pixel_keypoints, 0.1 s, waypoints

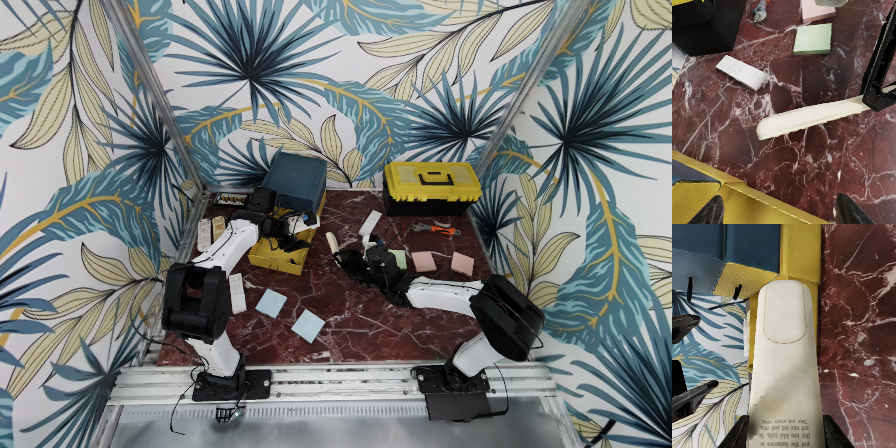R 11 111 875, -70 -23 67, 45 59 67, 44. L -87 34 872, 70 18 69, 13 92 -37, 66. Camera 901, 5 -60 -80

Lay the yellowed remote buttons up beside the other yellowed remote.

R538545483499524458500531426 L426497463465521469466473424
